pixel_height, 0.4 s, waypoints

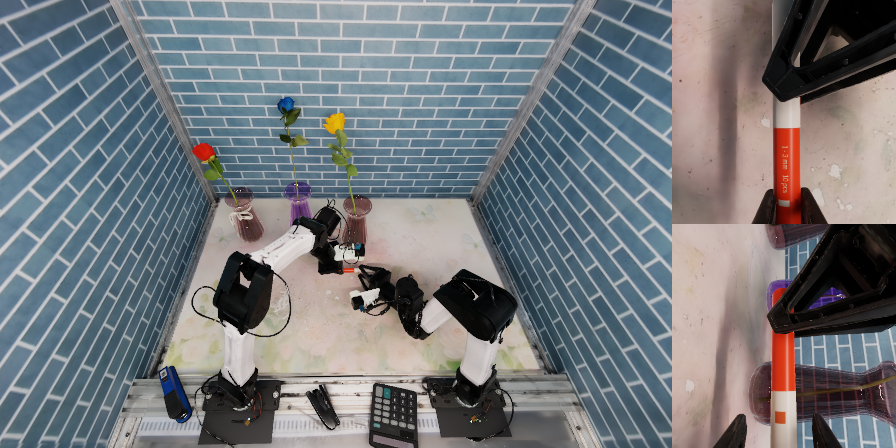R 98 799 458, -67 16 73, 0 -98 22, 40. L 24 792 465, 44 90 0, 1 0 -100, 14. Camera 888, 1 77 64, 100 -1 0

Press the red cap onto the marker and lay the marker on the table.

R369283111500499500501 L340271092499500500486
